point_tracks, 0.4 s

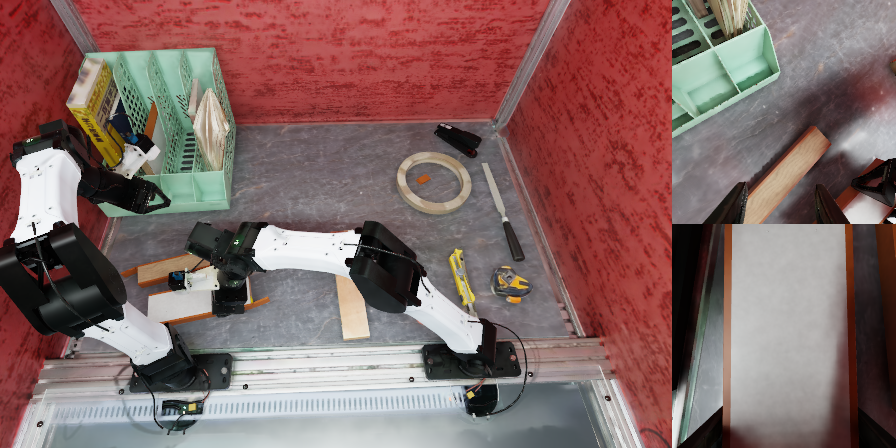R -254 160 823, -43 56 71, -21 -83 52, 74. L -382 -53 792, 39 15 91, 87 27 -41, 44. Camera 848, 1 -53 -85
0: (234.1, 271.1, 0.738)
1: (222.2, 316.7, 0.798)
2: (220.3, 277.3, 0.847)
10: (102.9, 184.9, 0.683)
11: (167.0, 202.7, 0.779)
12: (146.9, 195.5, 0.806)

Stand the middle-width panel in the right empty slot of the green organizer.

0: (271.1, 253.1, 0.711)
1: (245.4, 285.7, 0.783)
2: (240.9, 262.1, 0.800)
10: (102.9, 184.9, 0.683)
11: (167.1, 202.6, 0.779)
12: (147.0, 195.4, 0.805)
